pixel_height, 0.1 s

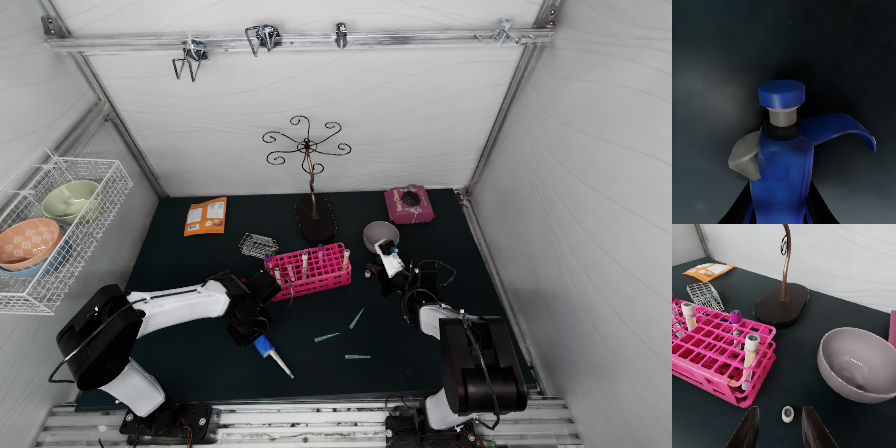R 100 762 492, -56 36 75, 80 -1 60, 33. L -226 862 327, 1 100 0, 75 -1 66, 32. Camera 876, -1 77 64, 100 1 0

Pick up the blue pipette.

R375264114500500500501 L256336017500500500468
